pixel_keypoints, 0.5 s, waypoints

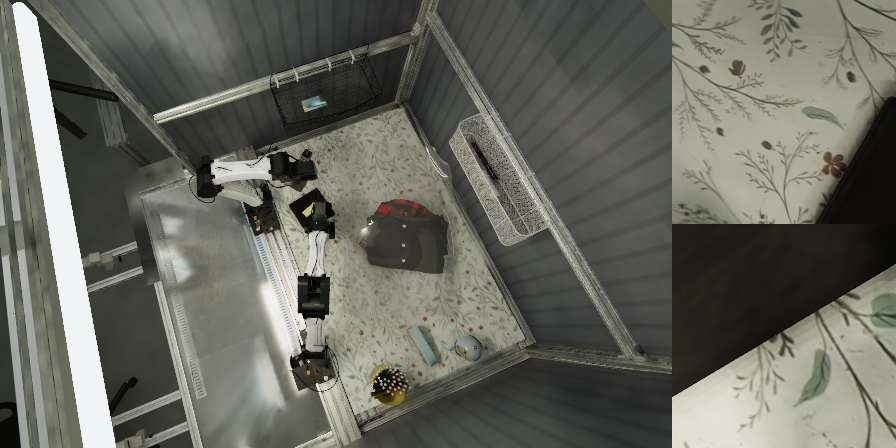R -54 30 1382, 1 6 100, 100 -2 -1, 5. L -151 -174 1353, 8 -5 100, 85 52 -4, 47. Camera 1375, 0 -29 -96

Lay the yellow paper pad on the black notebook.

R484512514485516512488516512 L455430500470442500454427500
